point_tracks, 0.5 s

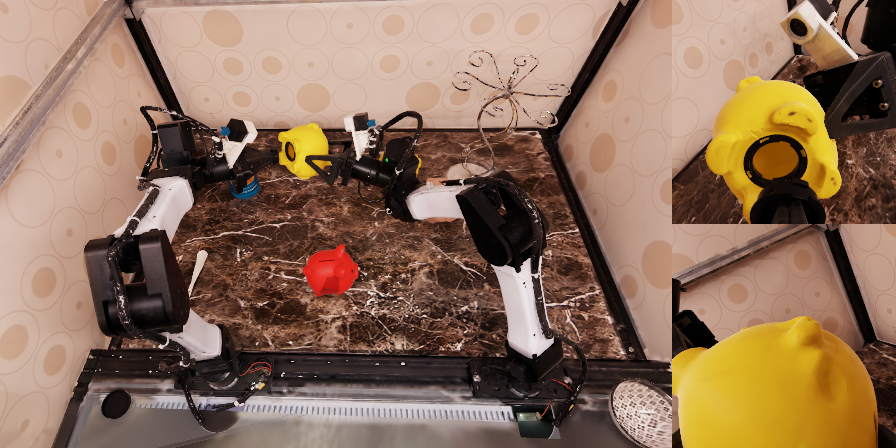R -39 -158 849, -93 -34 10, 26 -47 84, 92. L -139 -140 802, 88 -26 40, 42 83 -38, 0. Camera 841, -3 -56 -82
0: (369.4, 170.7, 0.837)
1: (310.5, 161.5, 0.802)
2: (325.8, 145.8, 0.896)
10: (212.4, 169.3, 0.754)
11: (271.6, 161.3, 0.798)
12: (268.1, 154.0, 0.806)

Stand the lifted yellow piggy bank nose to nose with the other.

0: (365.9, 169.3, 0.844)
1: (307.3, 163.6, 0.841)
2: (327.4, 145.2, 0.914)
10: (212.5, 167.3, 0.757)
11: (276.2, 169.9, 0.793)
12: (262.7, 143.1, 0.824)
